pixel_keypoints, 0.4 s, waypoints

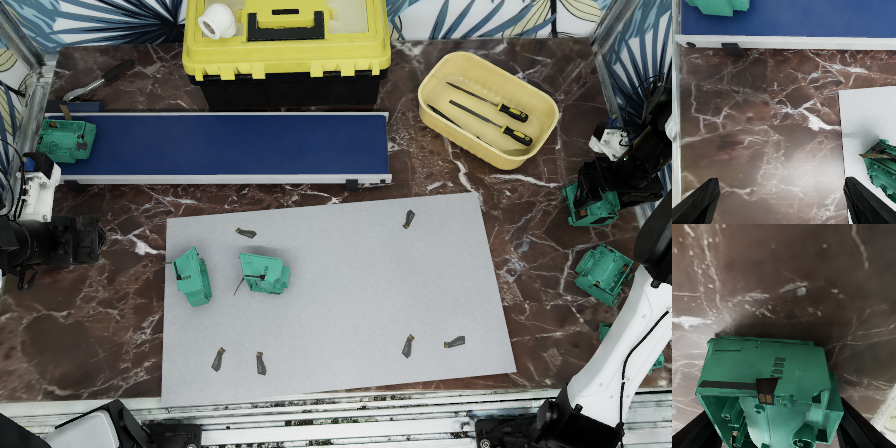R 463 -37 933, -11 50 86, 99 2 12, 75. L -394 19 781, 1 -3 100, 100 -2 -1, 92. Camera 871, 0 -39 -92

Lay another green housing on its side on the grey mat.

R802406503739466504783467503 L185528500273519500194520500
